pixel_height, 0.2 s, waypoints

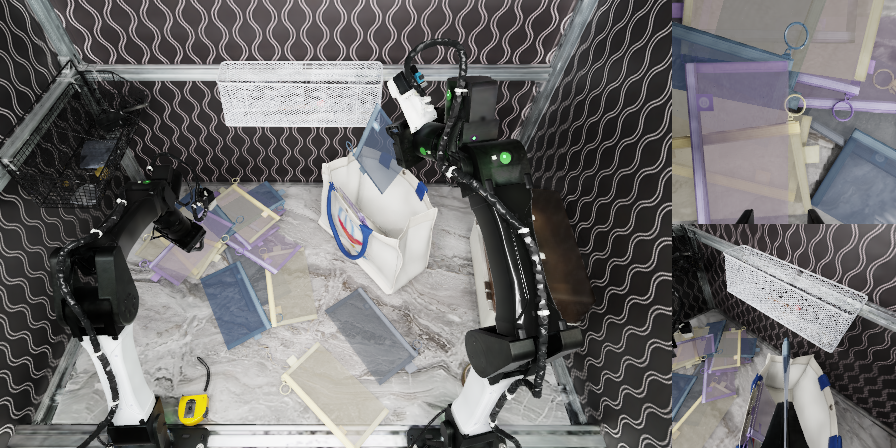R 104 425 564, -50 38 78, 81 -13 58, 2. L -364 786 573, 6 97 22, 85 6 -52, 40. Camera 885, 0 78 63, 100 0 0

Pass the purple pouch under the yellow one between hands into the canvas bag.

R381149399493501494498 L197255048502501500500
